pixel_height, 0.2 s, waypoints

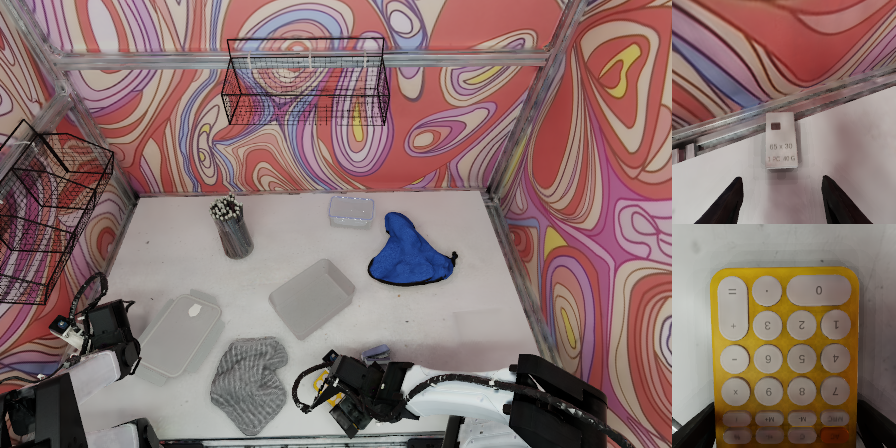R 36 891 235, -23 95 21, 69 0 72, 91. L -560 848 332, -75 61 26, 33 1 94, 53. Camera 905, -1 77 63, 100 1 0

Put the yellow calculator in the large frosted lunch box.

R353399015500501502469 L092349057500500500501
